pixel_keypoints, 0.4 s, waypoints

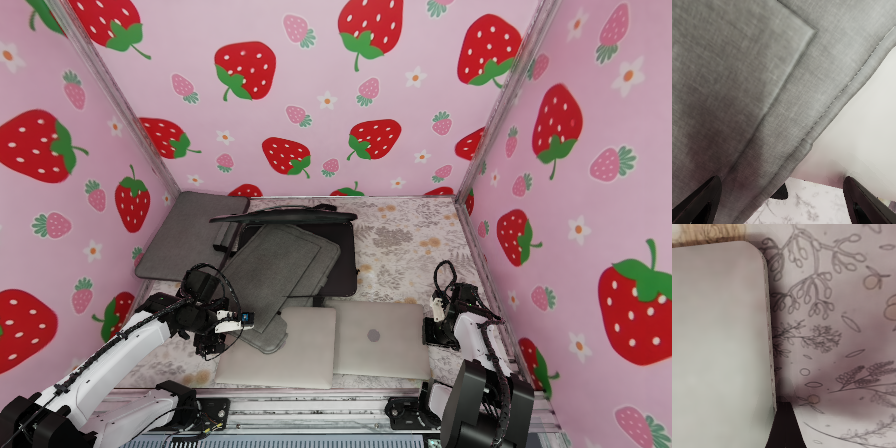R 271 327 836, -13 49 86, 98 18 5, 0. L -304 291 798, 17 49 86, 9 86 -51, 87. Camera 879, -2 -63 -78

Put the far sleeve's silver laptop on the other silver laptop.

R613659499590668500597670500 L355653509377700504385634509
